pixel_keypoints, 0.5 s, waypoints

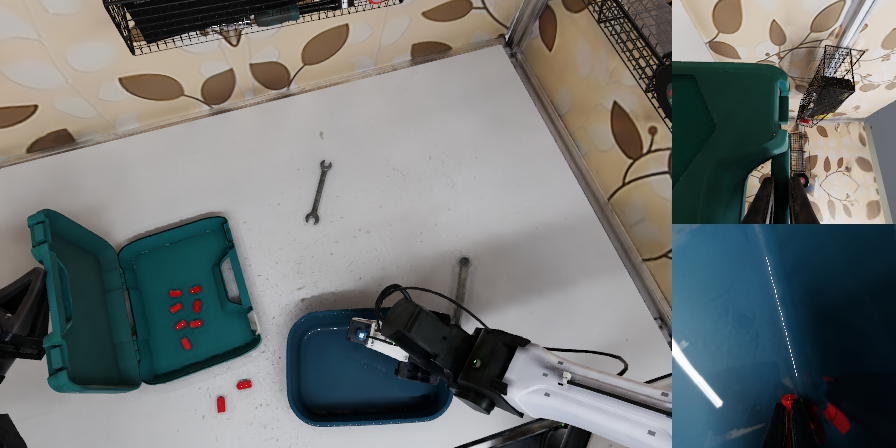R 104 178 735, -27 4 96, 23 -97 11, 4. L -370 71 569, 43 -85 29, -7 -35 -94, 14. Camera 768, 0 -37 -93

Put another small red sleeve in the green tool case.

R576669345532661364540645369 L146720500201581512211587489
